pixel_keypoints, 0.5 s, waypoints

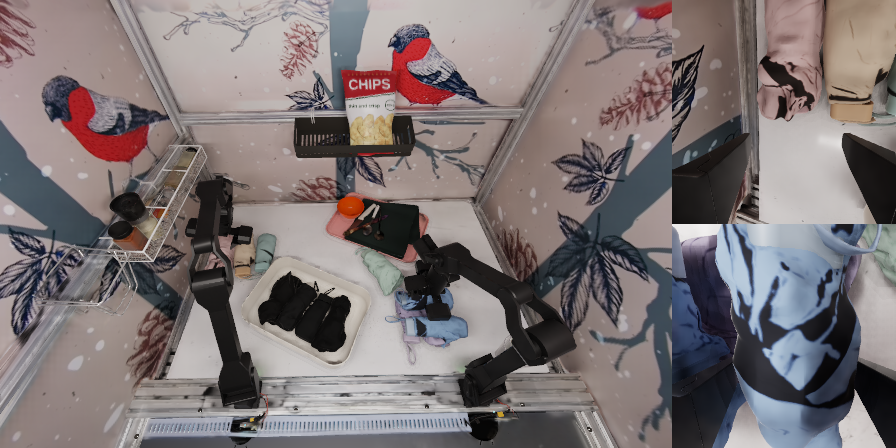R 285 237 861, 1 65 76, -2 -76 65, 75. L -379 70 892, -31 66 68, 95 16 28, 62. Camera 875, -1 -65 -76

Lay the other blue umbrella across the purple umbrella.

R602578476595626481588589476 L386496500400534501370529498
